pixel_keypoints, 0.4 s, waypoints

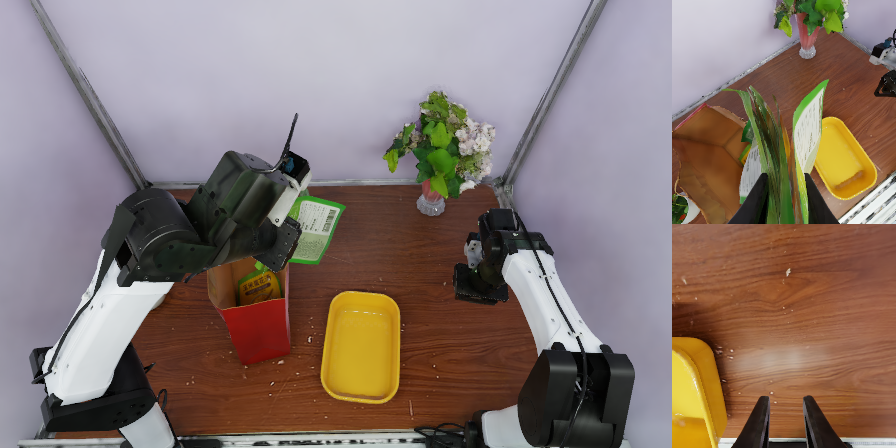R 280 156 828, -9 49 87, 99 16 1, 28. L -75 8 590, 33 -5 94, 82 50 -26, 25. Camera 886, -1 -62 -78

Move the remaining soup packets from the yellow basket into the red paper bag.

R652576500616605500640610500 L377508512428494518417492507
